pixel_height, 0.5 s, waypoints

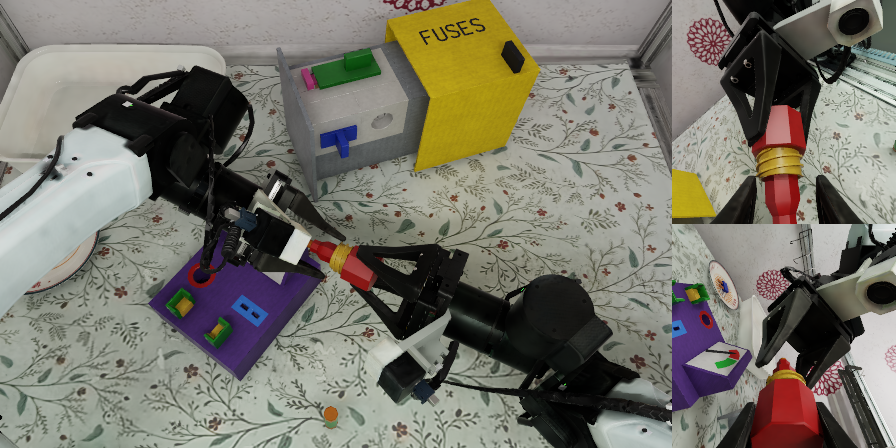R 34 497 221, -90 1 44, 13 -95 28, 38. L -14 495 243, 85 44 -30, -49 44 -75, 40. Camera 708, 0 87 49, 100 0 0

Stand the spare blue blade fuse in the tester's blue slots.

R372265207499505501462 L276226233495493502522
